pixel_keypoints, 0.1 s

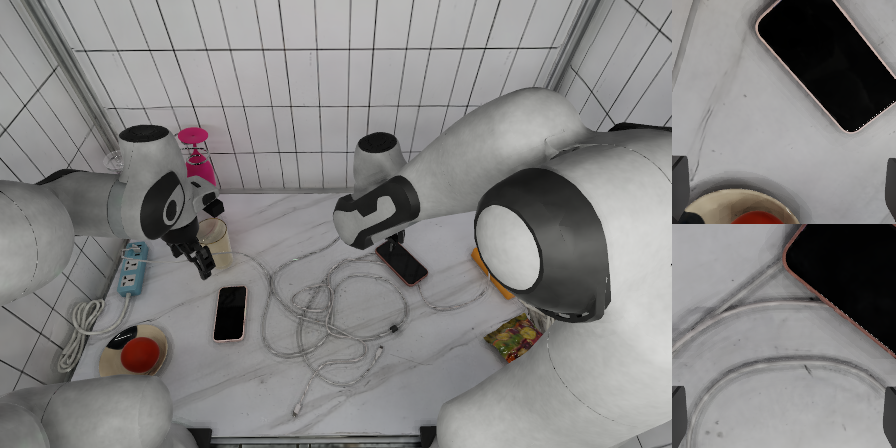R 91 48 941, 5 59 80, 96 18 -20, 85. L -309 86 814, -6 69 73, 79 47 -39, 85. Camera 892, -1 -63 -78

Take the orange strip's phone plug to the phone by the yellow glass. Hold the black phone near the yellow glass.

R538484506516535490556522522 L352512535384582535348556522
